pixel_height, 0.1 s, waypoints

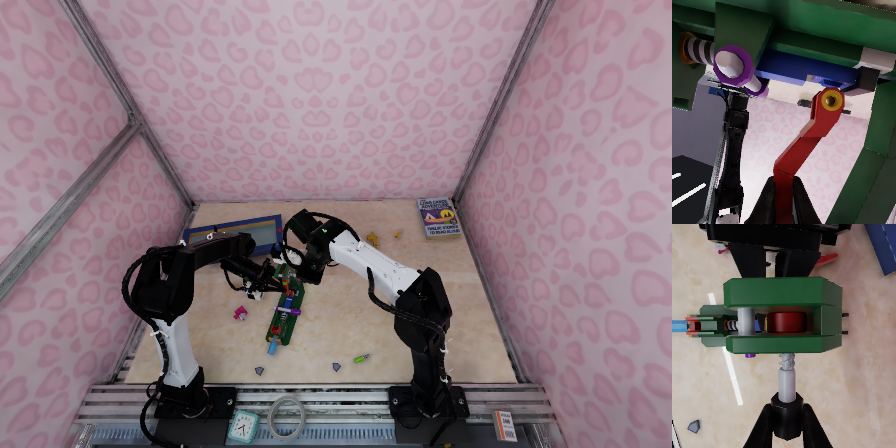R -102 715 403, -35 93 8, 22 0 98, 21. L -176 782 403, 87 41 -29, 21 23 95, 12. Camera 884, -1 77 64, 100 2 0

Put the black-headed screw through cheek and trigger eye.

R304276168500499501479 L283287103500499500488
